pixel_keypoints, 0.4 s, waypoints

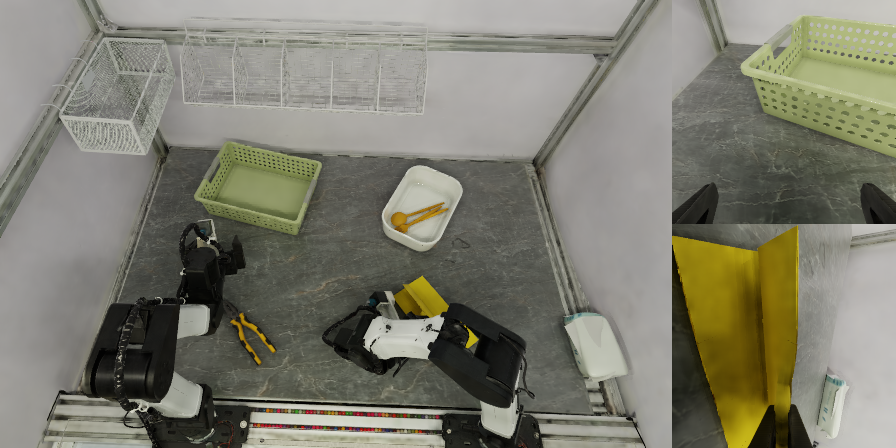R 203 225 919, 66 -23 71, 44 -65 -62, 8. L -295 46 980, -16 -58 80, 99 -11 12, 91. Camera 944, 2 -53 -85

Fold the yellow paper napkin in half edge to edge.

R559688495585661494590654501 L376578500
